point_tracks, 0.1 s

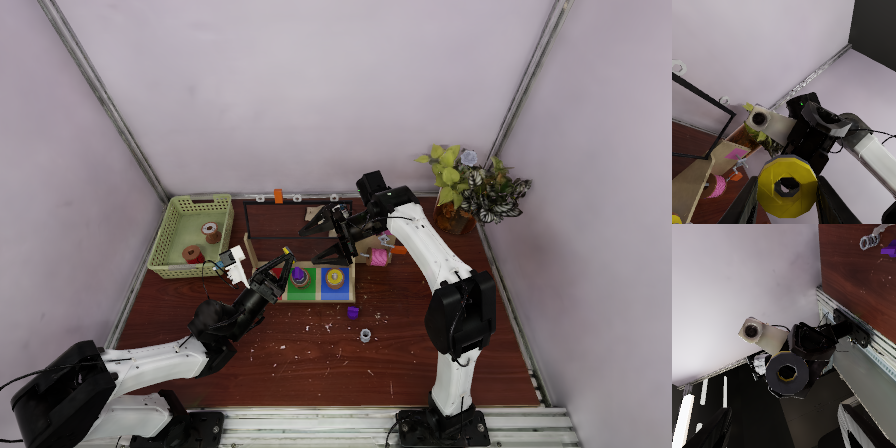R -53 48 712, -93 37 -2, 30 77 56, 76. L -108 77 712, 60 -77 22, 28 -6 -96, 39. Camera 900, -1 -63 -77
0: (362.6, 225.5, 0.714)
1: (304.0, 229.3, 0.685)
2: (318.9, 261.6, 0.739)
10: (250.2, 304.4, 0.685)
11: (288.4, 259.9, 0.683)
12: (284.8, 258.6, 0.740)

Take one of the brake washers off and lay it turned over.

0: (362.6, 226.2, 0.716)
1: (304.0, 230.0, 0.688)
2: (319.2, 262.5, 0.741)
10: (250.1, 304.3, 0.686)
11: (287.3, 259.6, 0.703)
12: (286.1, 259.2, 0.722)
